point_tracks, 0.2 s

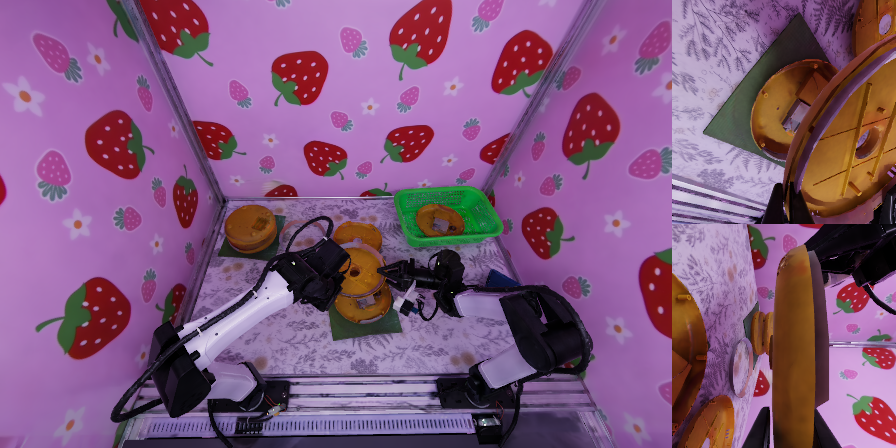R 134 145 800, -98 -9 18, -8 -66 -74, 24. L -6 187 750, 28 36 89, 56 -82 15, 4. Camera 874, 0 -64 -77
0: (424.0, 278.4, 0.779)
1: (381.3, 277.1, 0.817)
2: (382.0, 269.3, 0.784)
10: (319.3, 285.0, 0.643)
11: (336.3, 288.0, 0.751)
12: (331.4, 295.5, 0.748)

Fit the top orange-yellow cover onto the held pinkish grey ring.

0: (424.0, 278.4, 0.779)
1: (381.3, 277.0, 0.816)
2: (382.0, 269.3, 0.784)
10: (319.4, 285.2, 0.643)
11: (335.7, 288.4, 0.752)
12: (331.7, 294.6, 0.749)
